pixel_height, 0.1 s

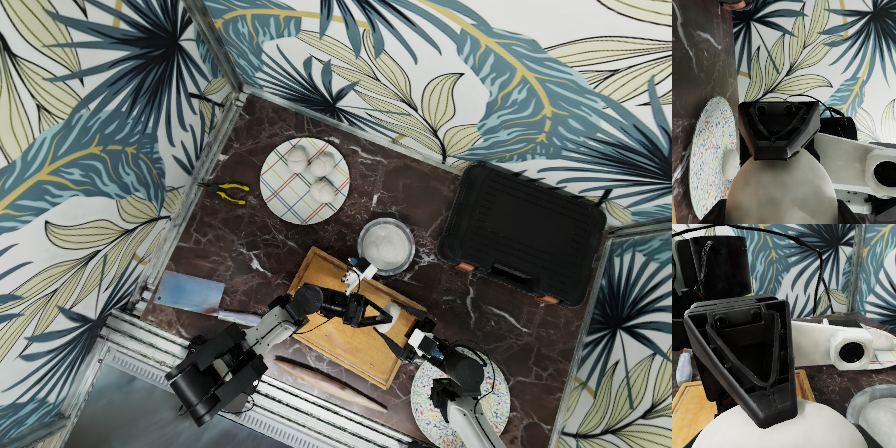R 117 759 -96, -82 1 57, 57 1 82, 68. L 109 757 -93, 97 0 -26, 0 -100 -1, 56. Camera 909, 0 99 15, 100 0 0

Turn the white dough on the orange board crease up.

R387317150500500500489 L384316152500500500485
